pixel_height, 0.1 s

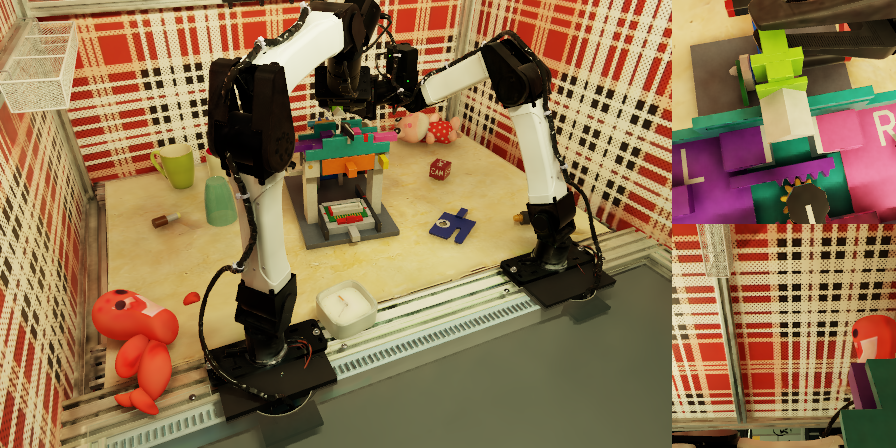R 0 372 1005, -87 1 -50, 1 100 -1, 19. L 9 338 894, -3 76 65, 100 1 4, 41. Camera 640, 0 58 82, 100 0 0

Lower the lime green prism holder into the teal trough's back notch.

R337105264502499502481 L341106301500500500501
